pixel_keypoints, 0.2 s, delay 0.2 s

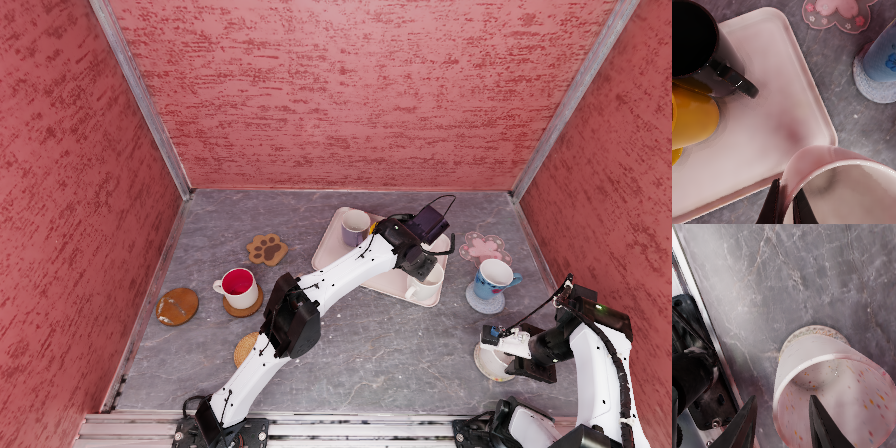R 381 300 753, -25 55 79, 27 -75 61, 39. L 203 103 877, 33 28 90, 74 51 -44, 11. Camera 883, 1 -63 -77

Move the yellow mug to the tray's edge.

R698616527656669509653629518 L515506388545540375542530376
